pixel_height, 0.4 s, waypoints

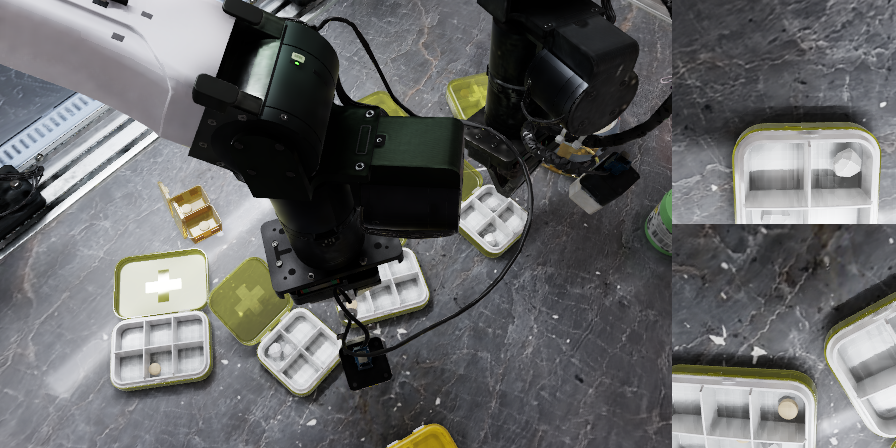R 9 483 186, 16 98 -8, -96 14 -26, 12. L 178 506 309, 14 97 -21, -75 -3 -66, 7. Camera 569, 0 89 46, 100 0 0

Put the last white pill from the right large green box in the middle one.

R365283076503497501488 L508182063500500500501
